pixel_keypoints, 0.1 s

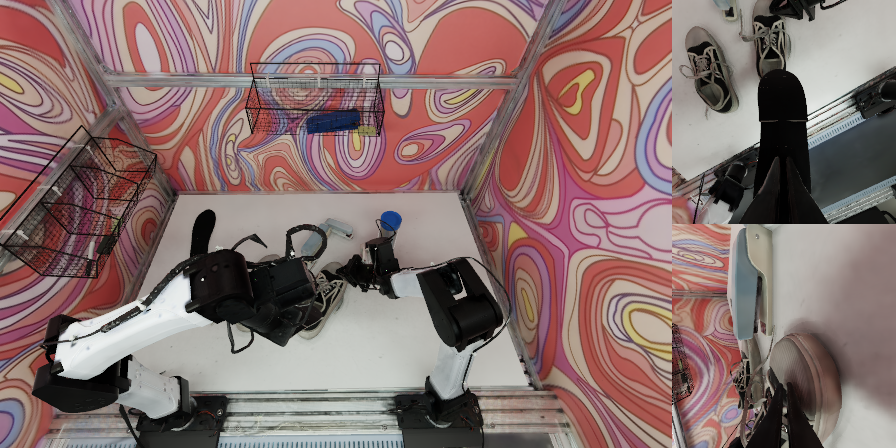R 12 148 942, -72 6 69, 54 68 50, 3. L -108 201 614, 13 47 87, 88 34 -32, 6. Camera 873, 0 -63 -78

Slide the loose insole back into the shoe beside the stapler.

R535584514502580514508588516 L433626531453651529444644524
